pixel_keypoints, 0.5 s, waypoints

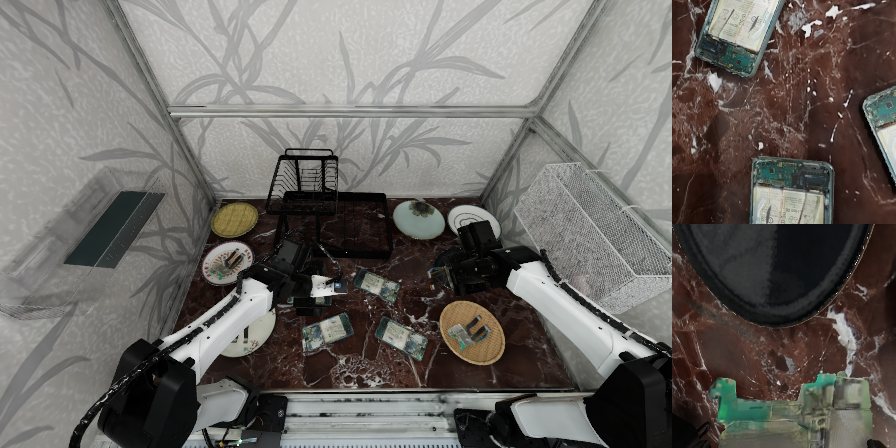R 331 147 735, 2 29 96, 18 94 -29, 60. L -36 184 727, 50 30 81, -2 94 -34, 94. Camera 795, 0 -64 -77

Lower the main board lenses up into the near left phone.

R628608390581568361585607414 L457611467503635439502565382
